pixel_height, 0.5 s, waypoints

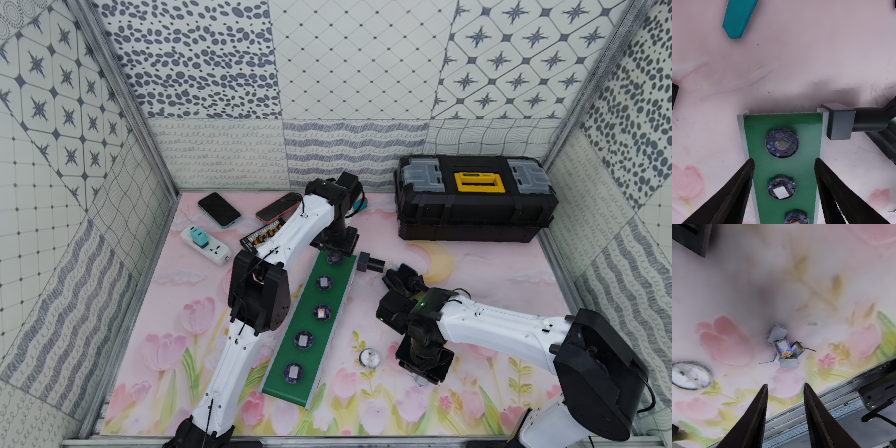R 187 832 270, 10 99 -8, 85 -12 -52, 34. L 1 800 569, 5 99 15, 94 0 -34, 59. Camera 887, 0 77 64, 100 0 0

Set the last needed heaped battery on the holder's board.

R425376047498501496501 L336252080499500501501
